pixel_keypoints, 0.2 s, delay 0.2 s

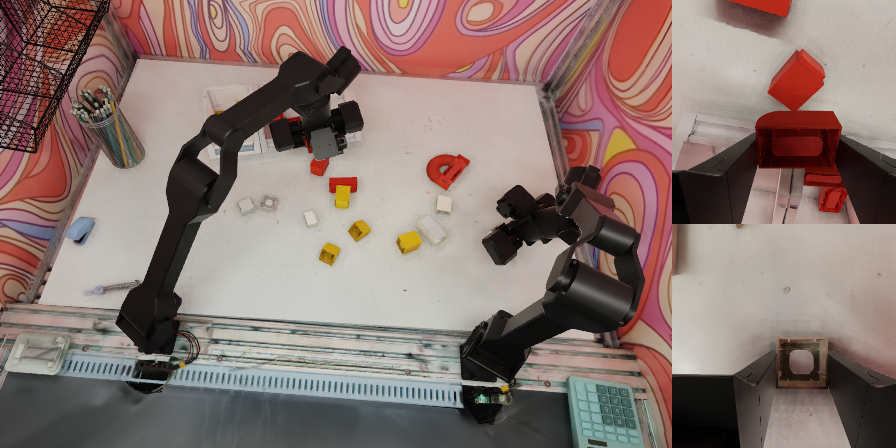R 357 20 893, -27 15 95, 80 -52 30, 27. L -41 -186 915, -2 22 97, -96 27 -8, 43. Camera 811, 2 -47 -88

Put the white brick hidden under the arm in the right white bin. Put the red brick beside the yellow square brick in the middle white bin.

R705502500660517505667510496 L443300519443338520452337516
